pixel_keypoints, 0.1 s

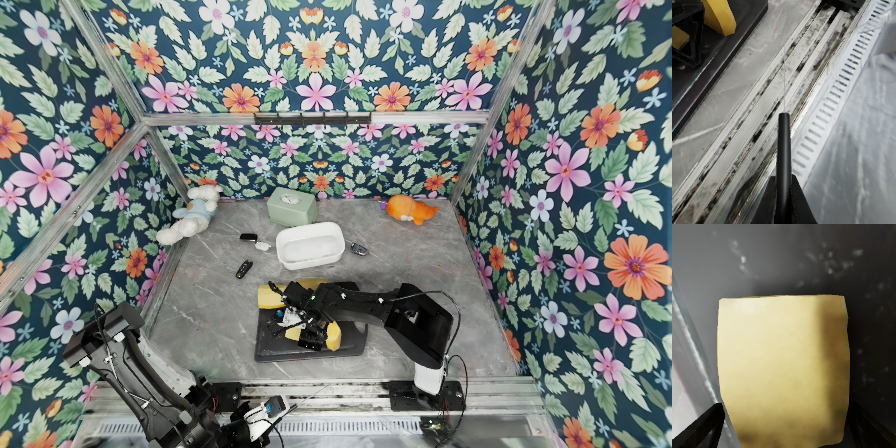R -74 328 837, -18 61 77, 15 -76 64, 88. L -143 463 653, 58 21 78, 51 66 -55, 9. Camera 889, -1 -63 -78

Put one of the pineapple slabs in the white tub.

R476639502463687500471630504 L396821500442797503439784496
